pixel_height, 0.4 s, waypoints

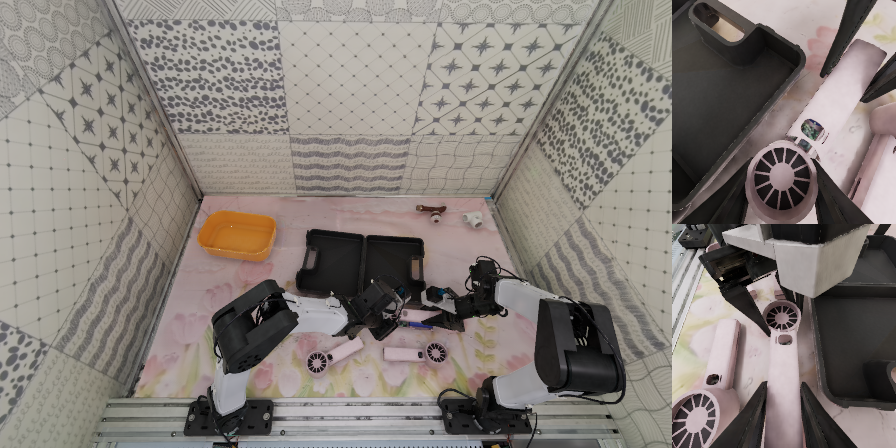R 259 824 352, -75 66 7, 10 1 100, 31. L 154 850 358, 54 78 32, 51 -1 -86, 58. Camera 886, 1 77 64, 100 -1 0

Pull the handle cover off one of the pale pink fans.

R449305120501512502485 L382320026498500506482
